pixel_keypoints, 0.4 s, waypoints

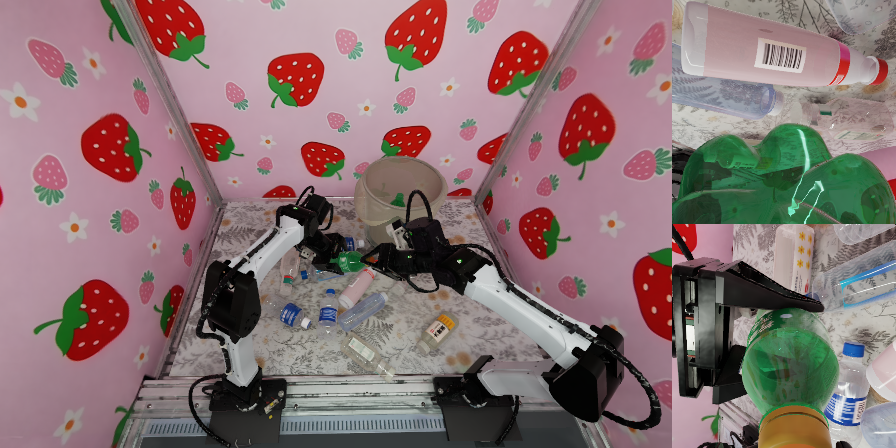R 94 105 728, -74 13 66, 64 45 62, 52. L 20 118 814, 60 57 57, 31 -81 50, 57. Camera 883, -1 -64 -77

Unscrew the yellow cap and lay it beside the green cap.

R574554509525548508542564513 L482527500510544497503574503
